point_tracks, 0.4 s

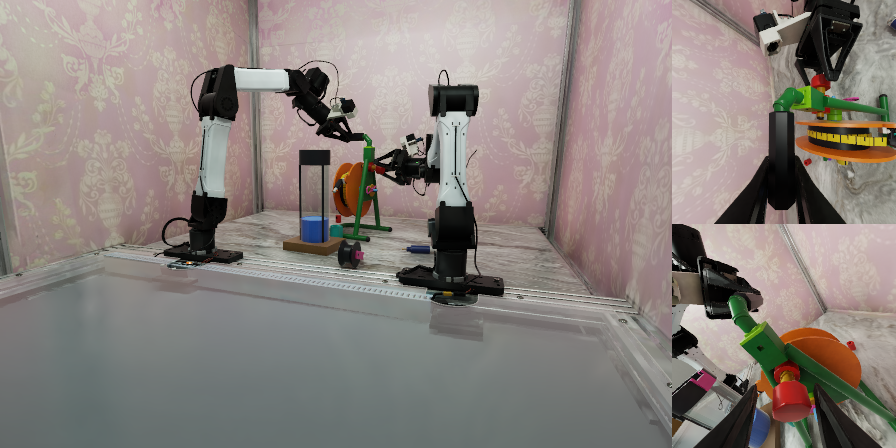R 137 -174 1197, -86 -10 51, 42 44 79, 56. L 37 -277 1236, 75 55 36, -35 80 -48, 24. Camera 273, 0 -98 -19
0: (418.6, 168.1, 1.136)
1: (376.7, 160.0, 1.167)
2: (384.9, 173.8, 1.228)
10: (318.4, 111.7, 1.193)
11: (345.3, 141.2, 1.226)
12: (350.0, 131.7, 1.247)

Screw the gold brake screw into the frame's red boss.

0: (419.1, 174.2, 1.140)
1: (377.9, 163.2, 1.168)
2: (385.4, 176.5, 1.231)
10: (318.4, 111.6, 1.193)
11: (346.6, 138.6, 1.231)
12: (348.7, 134.2, 1.241)
